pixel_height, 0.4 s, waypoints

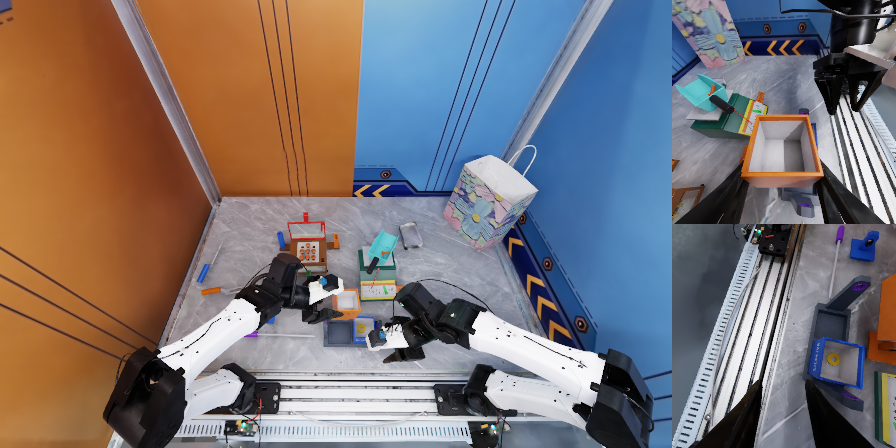R 125 764 218, -58 81 -11, -21 -2 98, 43. L 0 711 325, 86 50 10, 9 5 -99, 62. Camera 879, 0 76 64, 100 0 0

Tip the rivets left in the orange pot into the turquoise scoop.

R382353118496497507501 L335317139495513479459
